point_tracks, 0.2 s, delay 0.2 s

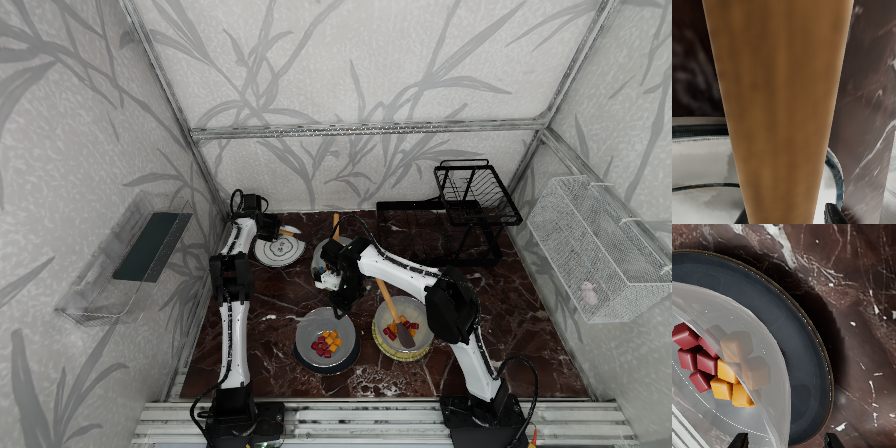R 18 258 858, -19 81 55, 60 -34 72, 35. L -219 25 1162, 39 15 91, 24 -97 5, 29. Camera 904, -4 -66 -75
0: (350.9, 283.1, 0.793)
1: (336.4, 317.3, 0.839)
2: (347.3, 306.7, 0.878)
10: (262.3, 226.2, 1.053)
11: (282.6, 224.4, 1.163)
12: (279.5, 236.4, 1.160)

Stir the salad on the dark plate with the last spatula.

0: (351.0, 283.8, 0.793)
1: (337.5, 317.5, 0.840)
2: (347.2, 308.2, 0.875)
10: (262.9, 226.8, 1.054)
11: (282.8, 225.9, 1.164)
12: (280.0, 236.6, 1.162)
